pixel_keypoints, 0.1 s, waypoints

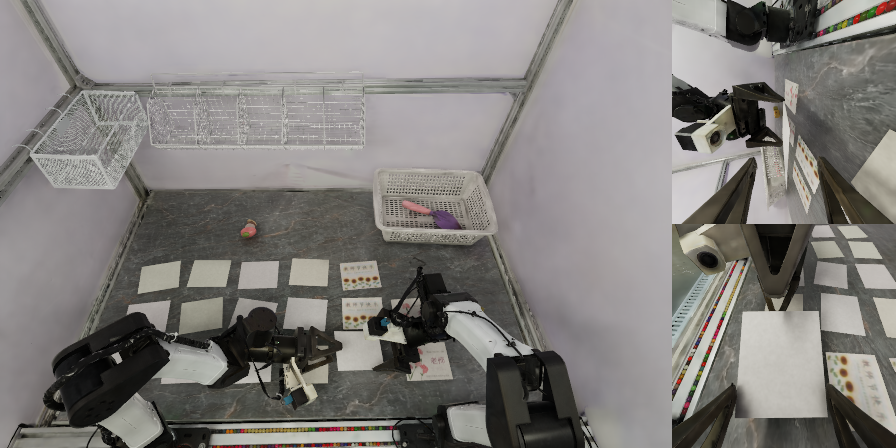R 90 284 808, -76 47 45, -10 -77 63, 88. L -11 286 786, 95 15 27, -30 64 70, 62. Camera 883, 1 -63 -78

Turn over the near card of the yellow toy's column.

R584657499543717502535652497 L449682506498692502507674511
